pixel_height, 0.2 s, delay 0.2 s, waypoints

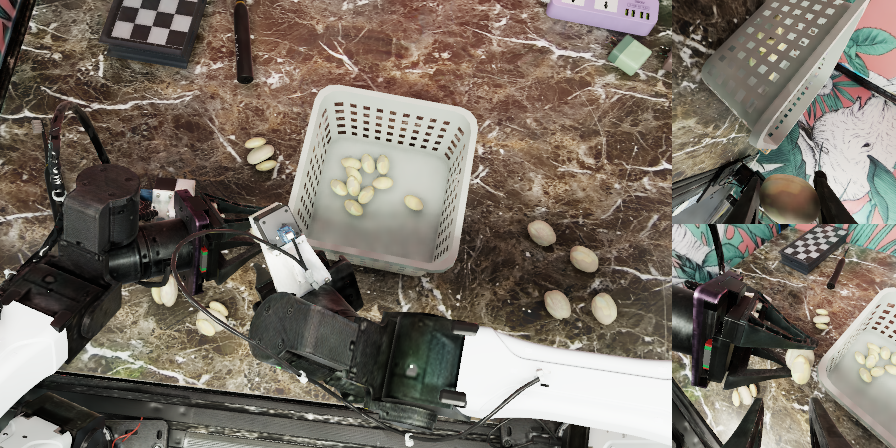R -68 683 191, -48 57 66, 85 10 52, 31. L -94 724 245, 84 43 33, 17 -79 59, 37. Camera 883, -1 94 33, 100 1 0

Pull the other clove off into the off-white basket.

R277255196503505498501 L257230158500500500463
